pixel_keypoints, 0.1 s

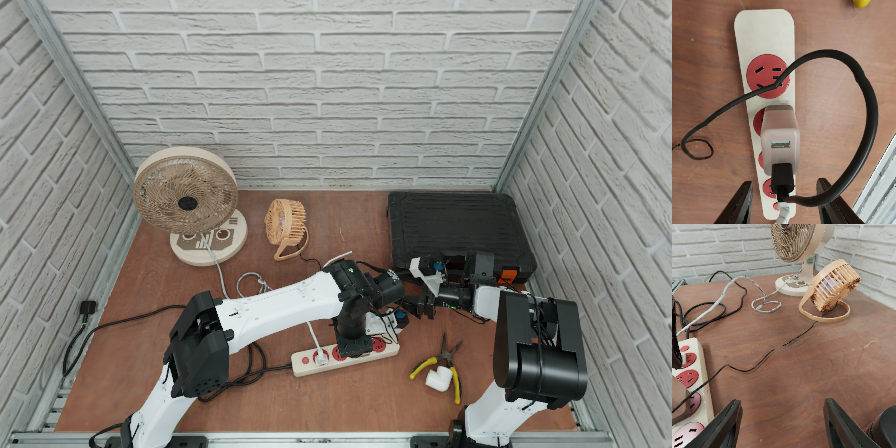R 142 146 864, -92 -8 38, 31 -73 61, 57. L 35 257 804, 5 64 77, 18 75 -64, 43. Camera 881, 0 -63 -78

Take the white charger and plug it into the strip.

R615606500558617498565572502 L498618420506684425500636434
